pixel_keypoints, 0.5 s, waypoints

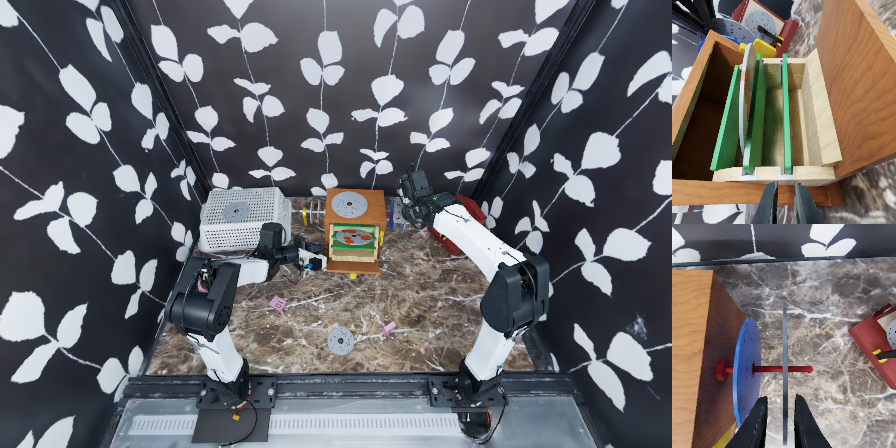R 220 -34 870, 2 0 100, 100 5 -2, 21. L -44 82 882, 85 -8 51, -6 97 24, 13. Camera 856, 1 -64 -77

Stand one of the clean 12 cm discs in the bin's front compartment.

R579483502564486501574486502 L452545500486543498487532500
